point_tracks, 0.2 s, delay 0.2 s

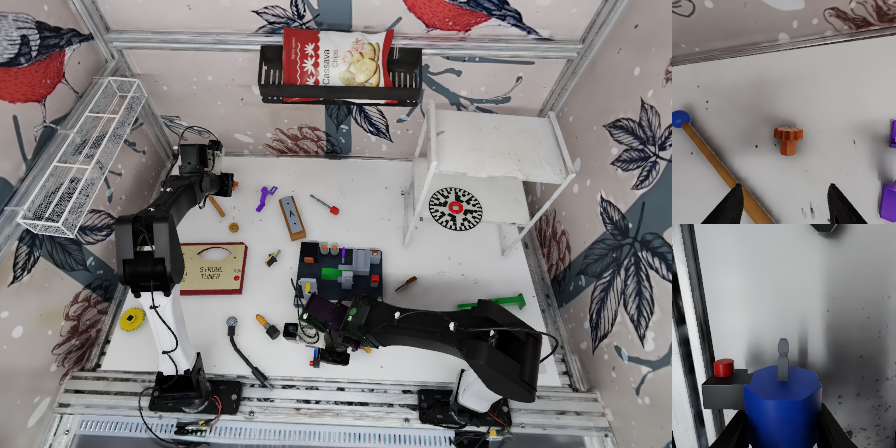R -22 291 861, -27 49 83, 11 -84 53, 42. L -337 -125 1081, 5 -16 99, 99 14 -3, 54. Camera 932, 0 -54 -84
0: (341.1, 335.0, 0.762)
1: (325.1, 360.9, 0.844)
2: (328.3, 334.2, 0.877)
10: (205.8, 183.7, 0.962)
11: (234.5, 183.5, 1.079)
12: (209.9, 180.0, 1.082)

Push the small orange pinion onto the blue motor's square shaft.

0: (341.0, 334.9, 0.762)
1: (326.2, 351.6, 0.856)
2: (327.2, 343.0, 0.866)
10: (207.9, 180.8, 0.988)
11: (236.9, 184.5, 1.104)
12: (213.7, 180.5, 1.110)
